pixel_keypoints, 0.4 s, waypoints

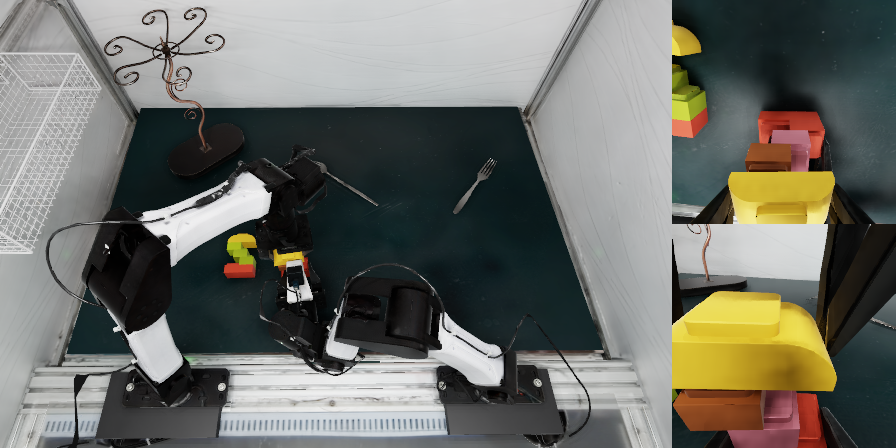R -84 102 893, -15 -78 61, 99 -15 5, 46. L -102 60 842, 0 51 86, 99 -14 8, 63. Camera 861, -1 -50 -87

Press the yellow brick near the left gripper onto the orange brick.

R468642500449572500475565500 L446499501464540498445544503
